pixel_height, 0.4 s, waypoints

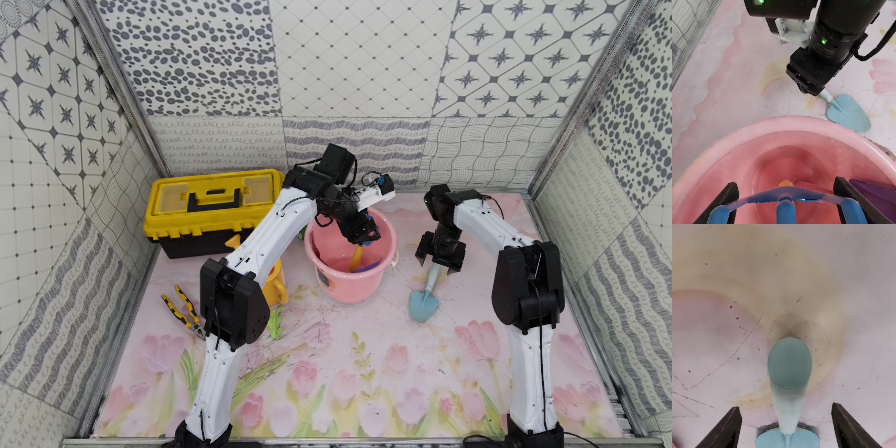R 263 847 543, 1 100 0, 91 -1 -41, 67. L 77 686 553, 61 77 20, 32 -1 -95, 71. Camera 889, 0 78 63, 100 0 0

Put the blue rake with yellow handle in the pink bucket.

R434272025499501500501 L371229186500501503459
